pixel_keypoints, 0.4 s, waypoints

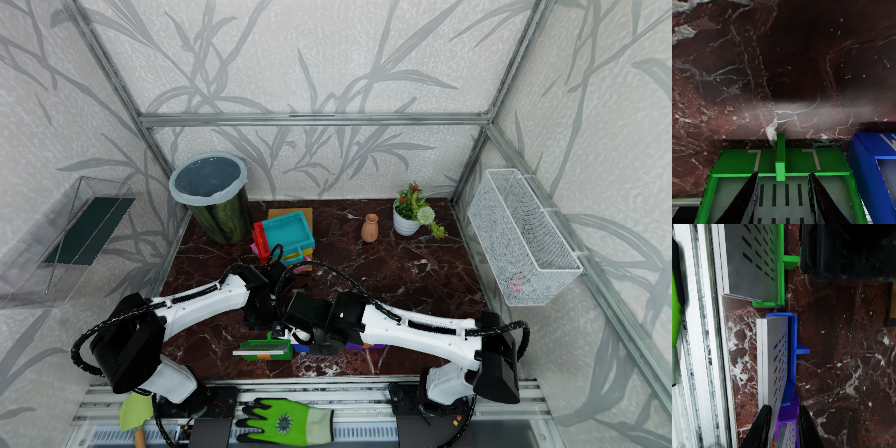R -48 276 709, -26 42 87, 3 -89 45, 18. L -194 301 823, 0 68 73, 100 -1 1, 34. Camera 893, 0 -64 -77

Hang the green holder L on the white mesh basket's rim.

R493657500481678498482650502 L426628506444658502423659502
